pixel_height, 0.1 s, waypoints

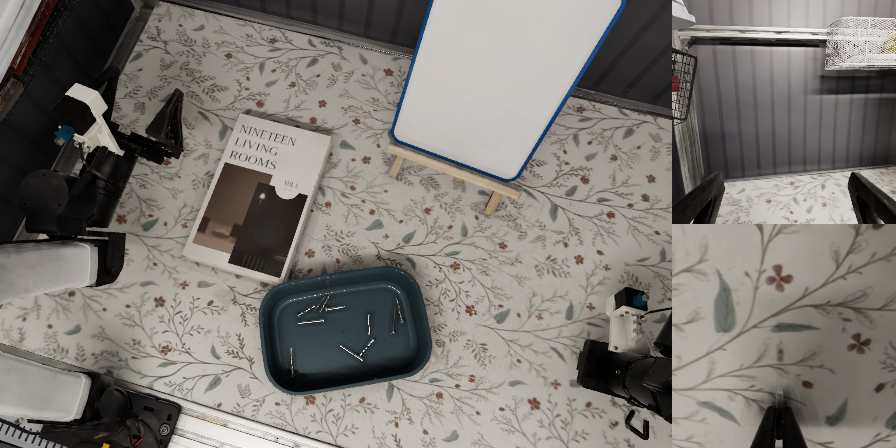R 396 736 22, 5 98 18, 96 0 -27, 4. L -254 521 367, 38 -26 89, 92 2 -39, 90. Camera 750, 0 95 32, 100 0 0

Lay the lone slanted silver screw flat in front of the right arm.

R592362017501500499496 L144087230
